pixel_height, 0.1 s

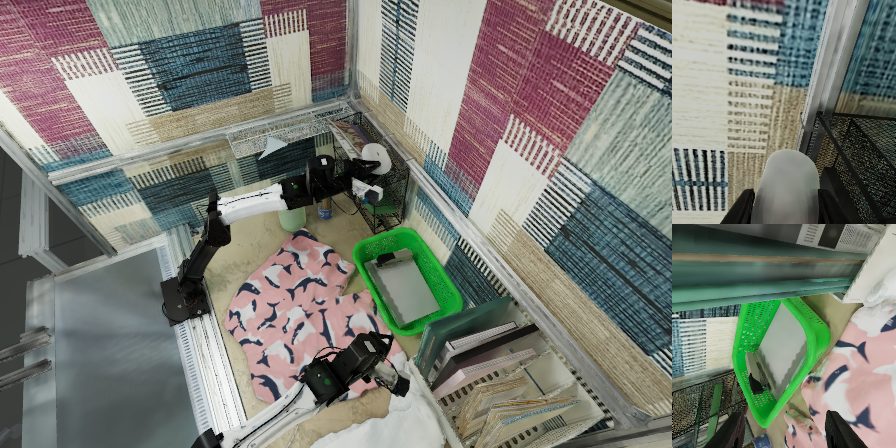R 124 919 296, 63 59 51, -35 80 -50, 52. L 115 734 748, 89 4 46, 3 99 -14, 40. Camera 1152, 0 80 60, 100 0 0

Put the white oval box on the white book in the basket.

R385348233500500500501 L377179421498512501489
